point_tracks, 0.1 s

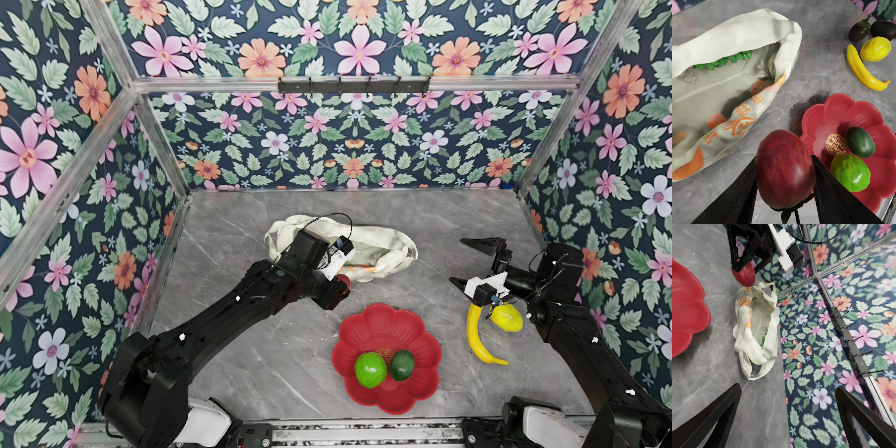R 273 82 770, -82 -31 49, 12 -91 -39, 94. L 4 146 817, 51 22 83, 70 47 -54, 50. Camera 882, 0 -63 -78
0: (519.5, 283.4, 0.712)
1: (454.3, 283.8, 0.793)
2: (467.7, 238.2, 0.748)
10: (307.9, 282.8, 0.717)
11: (348.4, 295.5, 0.798)
12: (327.2, 278.5, 0.836)

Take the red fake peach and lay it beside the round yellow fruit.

0: (507.2, 281.9, 0.723)
1: (444.0, 283.8, 0.802)
2: (454.5, 240.1, 0.749)
10: (332.4, 257.7, 0.727)
11: (376.2, 276.6, 0.787)
12: (361.7, 257.6, 0.830)
